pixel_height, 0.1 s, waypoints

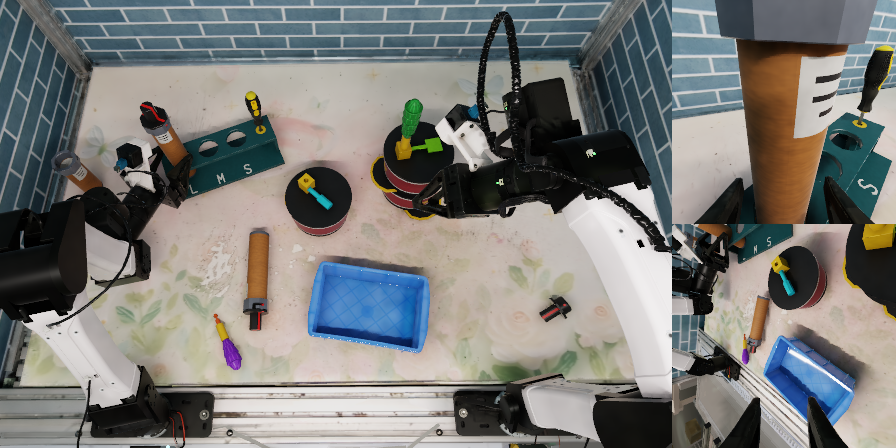R 125 595 271, -65 74 14, 75 61 27, 33. L -316 760 447, 38 7 92, 92 -6 -38, 60. Camera 845, -1 93 37, 100 1 0

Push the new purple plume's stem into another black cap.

R461214230496518489505 L160154126512501504501
